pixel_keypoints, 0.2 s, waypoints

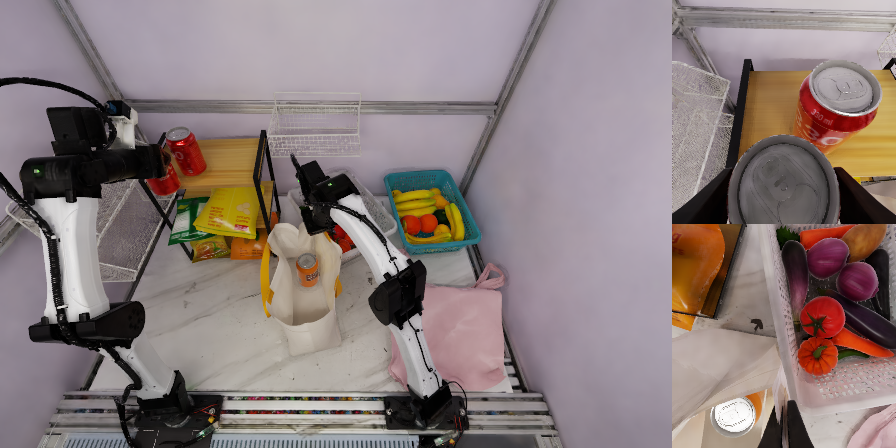R -44 5 860, -13 29 95, 93 -30 22, 3. L -418 -147 681, -2 -30 95, 100 -2 2, 66. Camera 883, 1 -63 -78

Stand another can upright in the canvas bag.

R488482500482505501487502499 L266421416326406429288407429
